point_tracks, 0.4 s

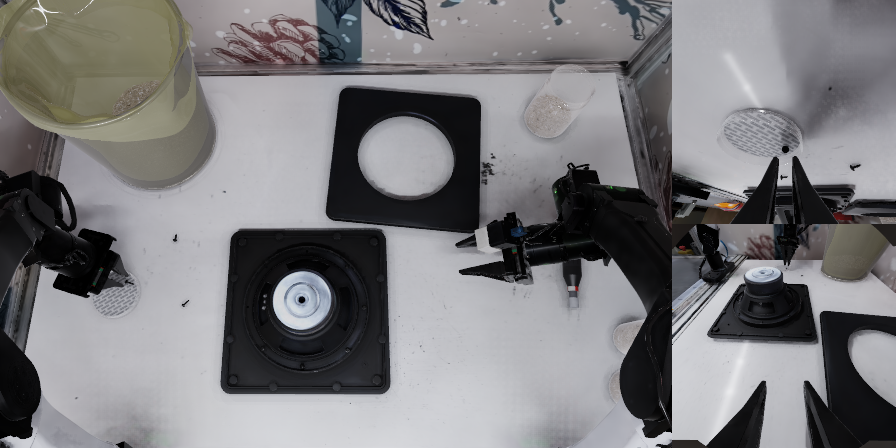R 206 54 769, -87 20 45, -6 -95 31, 41. L -372 92 834, 25 39 88, 30 -90 32, 16. Camera 848, -1 -31 -95
0: (547.7, 244.3, 0.715)
1: (469.4, 276.9, 0.760)
2: (464.0, 239.6, 0.779)
10: (66.6, 254.0, 0.728)
11: (123.1, 268.1, 0.840)
12: (114.0, 287.6, 0.828)

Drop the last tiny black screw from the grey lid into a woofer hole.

0: (547.6, 244.2, 0.715)
1: (469.3, 276.9, 0.760)
2: (463.9, 239.8, 0.779)
10: (72.4, 257.3, 0.742)
11: (127.0, 270.6, 0.854)
12: (118.4, 289.5, 0.843)
